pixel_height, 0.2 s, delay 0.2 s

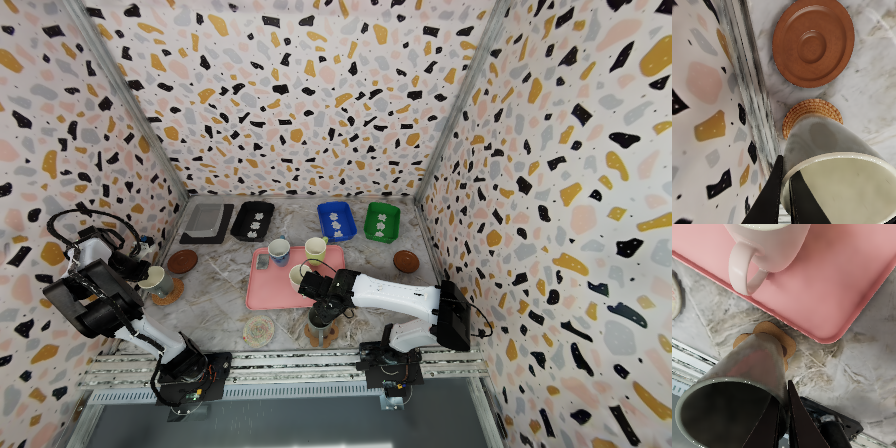R 23 782 296, -8 98 18, 82 -4 57, 7. L -616 791 402, -4 98 19, 99 6 -13, 6. Camera 891, 4 76 64, 100 -5 0

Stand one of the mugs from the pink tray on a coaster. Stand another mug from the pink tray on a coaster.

R331311100499500497493 L146279089498500498494
